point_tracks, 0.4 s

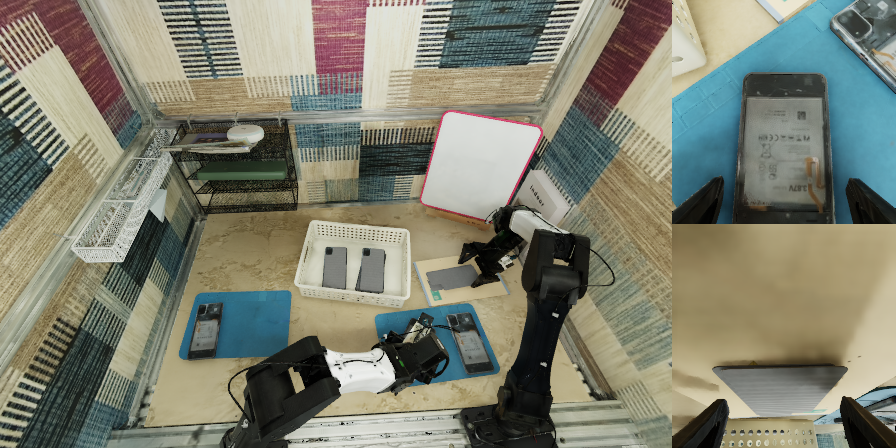R 418 153 976, -40 67 63, 19 73 -66, 85. L 202 333 821, 35 13 93, 84 39 -37, 87. Camera 879, -2 -65 -76
0: (496.5, 248.9, 0.901)
1: (461.3, 259.1, 1.010)
2: (477.2, 287.0, 0.941)
10: (405.9, 362.8, 0.710)
11: (431.8, 361.2, 0.801)
12: (393.9, 339.2, 0.841)

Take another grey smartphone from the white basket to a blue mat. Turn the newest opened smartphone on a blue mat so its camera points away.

0: (495.6, 248.4, 0.902)
1: (461.0, 258.3, 1.014)
2: (476.7, 286.5, 0.944)
10: (404.7, 364.6, 0.718)
11: (429.3, 363.6, 0.810)
12: (392.4, 341.7, 0.849)
